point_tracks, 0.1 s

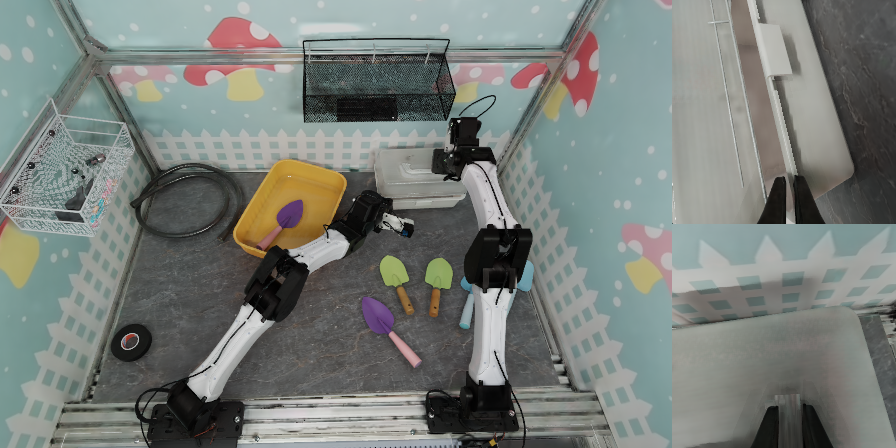R 315 -175 1074, 5 -12 99, 100 8 -4, 17. L 153 -62 1100, 53 -41 74, -24 77 59, 6. Camera 940, 3 -57 -82
0: (455.7, 161.6, 0.955)
1: (438.2, 162.9, 1.075)
2: (451.2, 163.8, 1.073)
10: (369.0, 219.3, 1.011)
11: (386.4, 206.7, 1.108)
12: (389.2, 199.6, 1.092)

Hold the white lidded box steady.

0: (455.8, 161.6, 0.955)
1: (441.3, 163.1, 1.075)
2: (448.2, 163.6, 1.074)
10: (369.4, 219.8, 1.011)
11: (386.8, 207.3, 1.108)
12: (389.6, 200.0, 1.092)
